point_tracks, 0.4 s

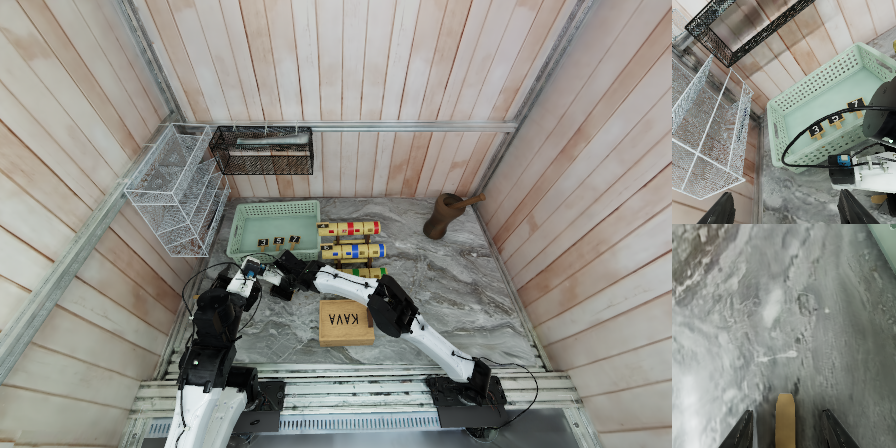R -215 225 958, -64 36 68, 23 -75 62, 41. L -249 125 717, -7 -58 81, 83 42 37, 62. Camera 904, 0 -63 -77
0: (292.7, 280.7, 0.877)
1: (271.2, 296.2, 0.939)
2: (277.7, 280.6, 0.977)
10: (229.7, 310.1, 0.620)
11: (255.4, 277.0, 0.733)
12: (225.6, 266.0, 0.702)

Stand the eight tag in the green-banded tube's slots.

0: (293.6, 282.4, 0.882)
1: (272.9, 298.0, 0.946)
2: (279.2, 282.6, 0.984)
10: (229.7, 310.1, 0.620)
11: (255.5, 277.0, 0.733)
12: (225.6, 266.0, 0.702)
